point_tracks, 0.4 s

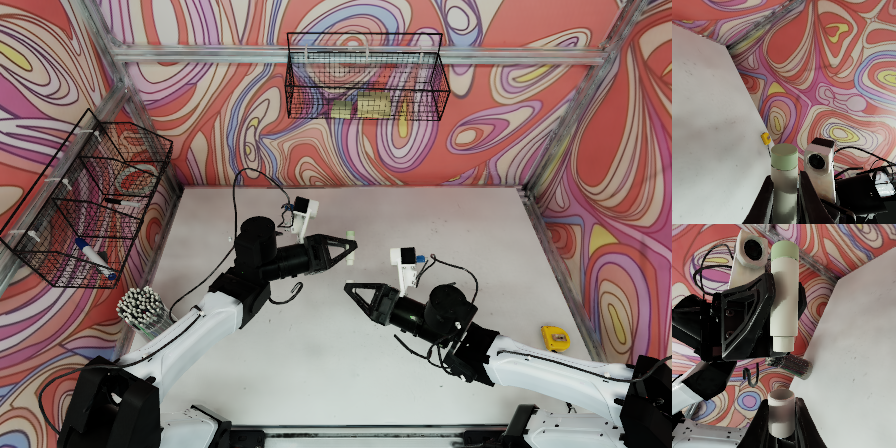R 31 124 708, -88 -35 33, 27 20 94, 17. L 24 46 726, 94 -19 29, 25 -21 -95, 17. Camera 880, 0 -63 -78
0: (412.1, 316.3, 0.668)
1: (350.3, 288.7, 0.690)
2: (354.7, 289.4, 0.725)
10: (288.3, 261.2, 0.692)
11: (351.0, 246.4, 0.709)
12: (345.7, 249.2, 0.744)

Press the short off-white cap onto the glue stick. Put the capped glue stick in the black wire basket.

0: (412.5, 309.1, 0.668)
1: (351.9, 282.1, 0.701)
2: (354.4, 283.1, 0.720)
10: (288.3, 261.2, 0.692)
11: (349.8, 247.0, 0.717)
12: (346.9, 248.5, 0.736)
